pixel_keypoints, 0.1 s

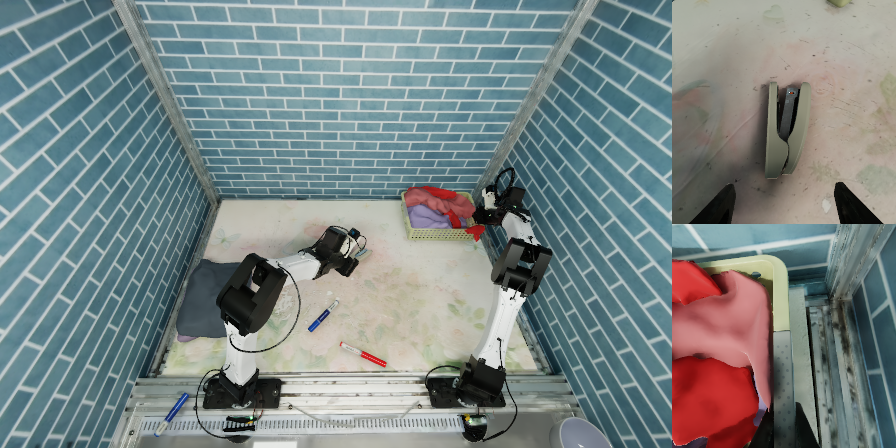R 564 -35 1112, -9 -7 99, 99 9 10, 12. L 43 122 975, 45 8 89, 74 53 -42, 71. Camera 895, 2 -64 -77

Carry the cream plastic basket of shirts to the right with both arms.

R659489499632485498646487501 L497553508524563505502538509
